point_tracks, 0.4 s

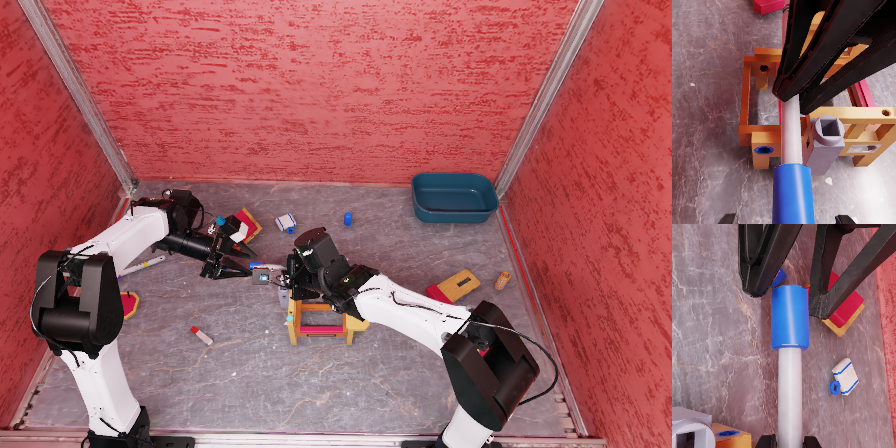R -108 97 842, -60 -5 80, 5 -100 -2, 10. L -193 89 851, 87 37 33, -4 71 -70, 41. Camera 872, 2 -63 -78
0: (317.0, 276.9, 0.745)
1: (286.1, 275.2, 0.842)
2: (286.7, 261.4, 0.841)
10: (195.0, 244.7, 0.812)
11: (245.7, 275.2, 0.830)
12: (251.3, 253.4, 0.872)

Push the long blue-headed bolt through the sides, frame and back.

0: (316.9, 276.8, 0.745)
1: (286.2, 272.8, 0.842)
2: (286.6, 263.6, 0.841)
10: (197.5, 246.2, 0.810)
11: (248.5, 276.5, 0.828)
12: (254.0, 254.2, 0.871)
